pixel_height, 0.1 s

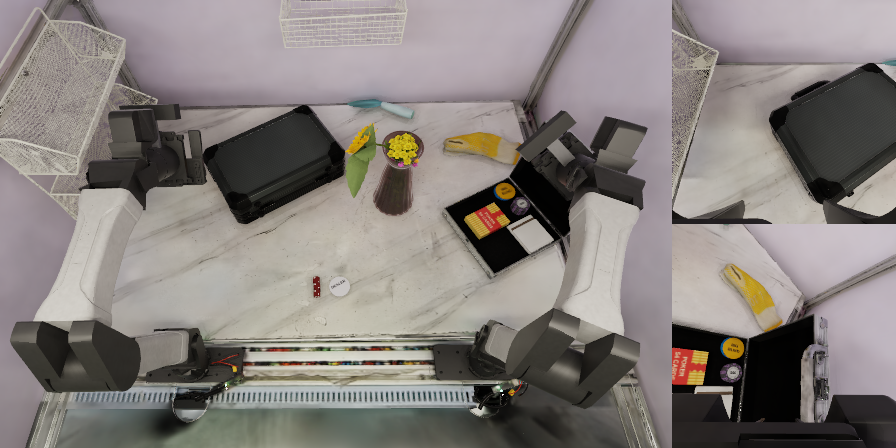R 444 643 454, 16 65 74, 69 -61 39, 28. L -326 657 481, -3 67 74, 100 1 2, 74. Camera 887, -2 88 48, 100 2 0

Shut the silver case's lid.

R585174264503506493499 L185174230500500500500
